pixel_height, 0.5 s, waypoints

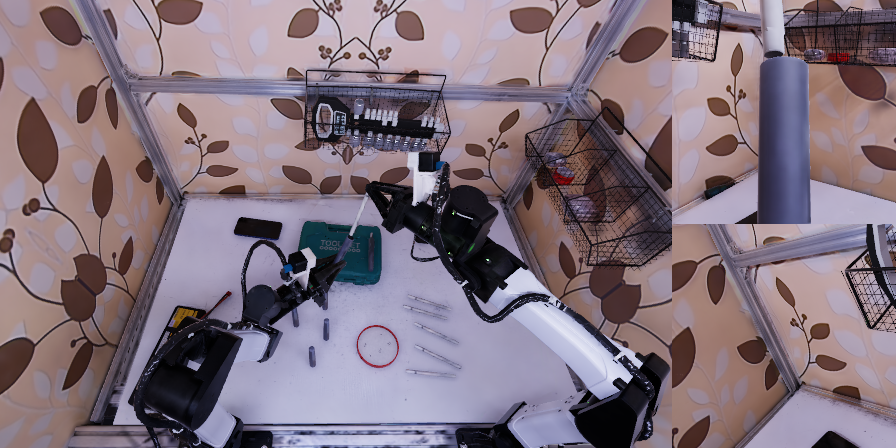R 86 476 477, -72 0 69, 63 41 66, 8. L 21 654 426, 81 -26 53, 55 -1 -84, 13. Camera 909, 2 77 63, 100 -3 0

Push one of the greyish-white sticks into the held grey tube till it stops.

R379187446507500506492 L338262255500500500487
